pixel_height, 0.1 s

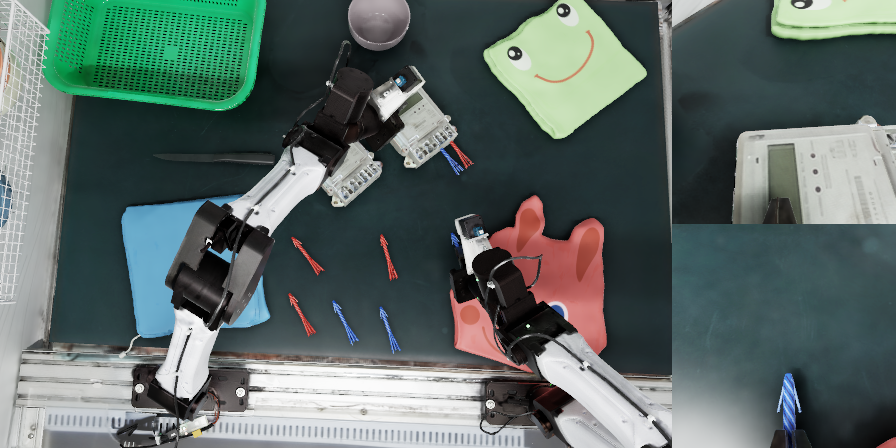R 224 915 71, -20 80 57, 95 1 33, 5. L 113 877 331, 68 57 45, 54 1 -84, 0. Camera 940, 0 99 13, 100 0 0

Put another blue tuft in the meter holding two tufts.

R460207052513468506495 L398110055497501502500
